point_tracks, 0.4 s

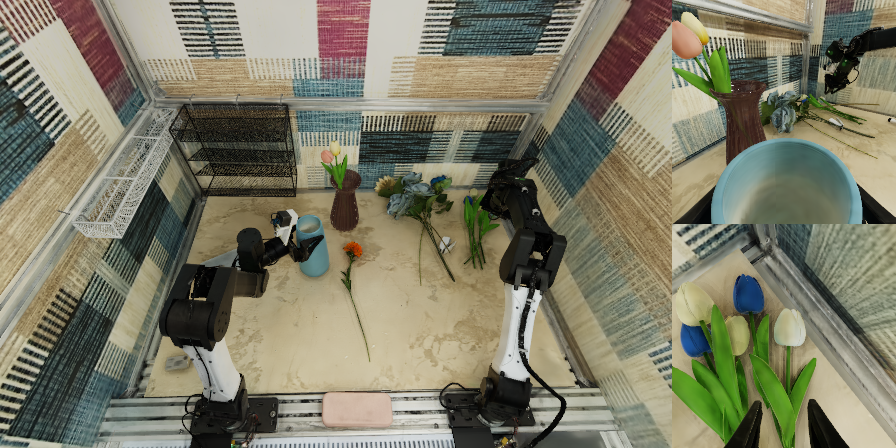R 541 -46 1063, 31 22 93, 79 48 -38, 33. L -69 15 878, 81 -46 36, 58 62 -52, 77. Camera 884, 0 -62 -78
0: (501.6, 200.2, 0.952)
1: (487.5, 206.9, 1.073)
2: (502.8, 214.1, 1.053)
10: (273.5, 250.0, 0.835)
11: (320.9, 240.4, 0.853)
12: (302.2, 218.5, 0.903)

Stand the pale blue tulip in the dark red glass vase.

0: (501.0, 203.0, 0.996)
1: (488.9, 209.6, 1.116)
2: (500.5, 215.3, 1.100)
10: (273.4, 250.2, 0.835)
11: (316.6, 235.6, 0.864)
12: (306.0, 223.1, 0.892)
